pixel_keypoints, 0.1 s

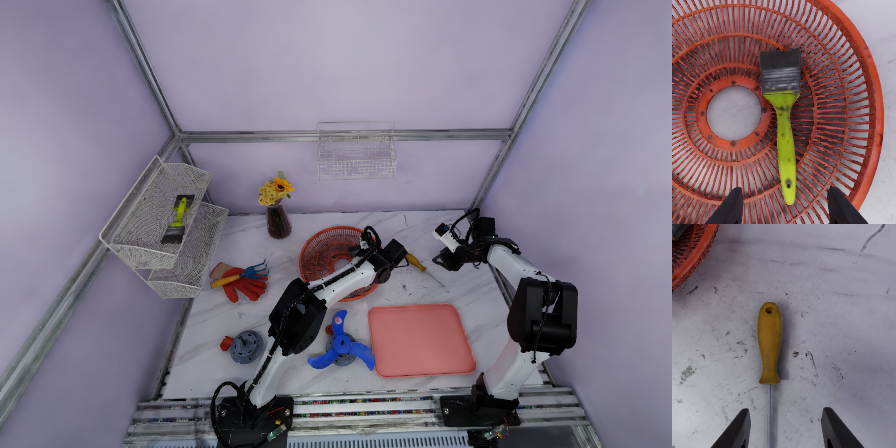R 365 115 967, -42 19 89, 74 -50 45, 47. L 103 146 941, -9 8 99, 99 -12 10, 52. Camera 906, 0 -66 -75

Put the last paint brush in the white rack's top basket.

R632544500597558497609540502 L538566518537559516521563514
